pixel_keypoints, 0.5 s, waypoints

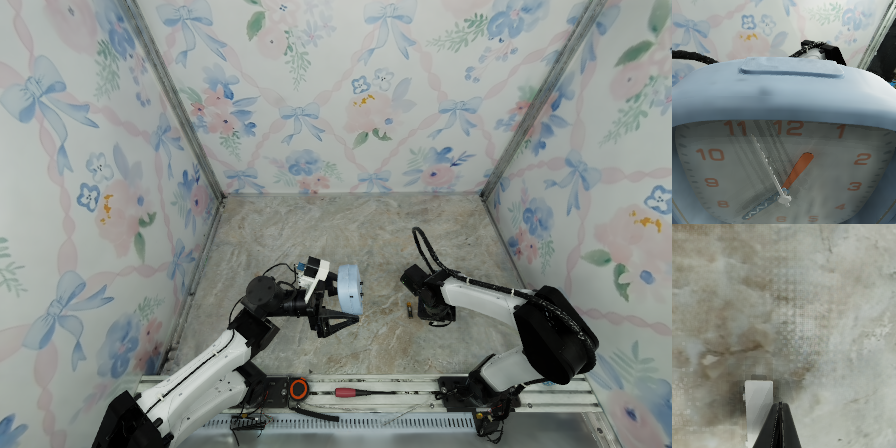R 319 281 863, 36 48 80, 91 -1 -41, 0. L 35 166 597, 99 -6 -11, -6 51 -86, 90. Camera 875, 0 -63 -77

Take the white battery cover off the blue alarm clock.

R600622501598636502610638494 L462617500516634531516598472
